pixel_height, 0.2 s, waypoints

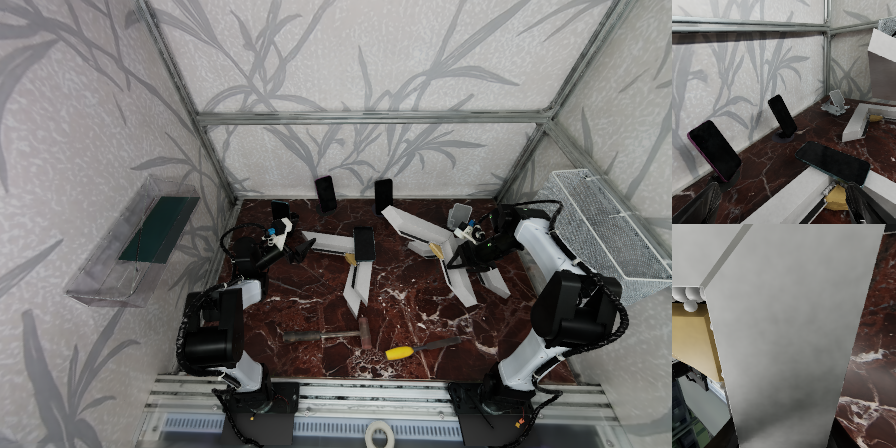R 337 733 404, -57 82 0, 82 57 7, 41. L -117 667 496, 76 -1 65, 64 10 -76, 85. Camera 892, -2 79 62, 100 3 0

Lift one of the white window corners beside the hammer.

R431265205513498540486 L318236268503531503500
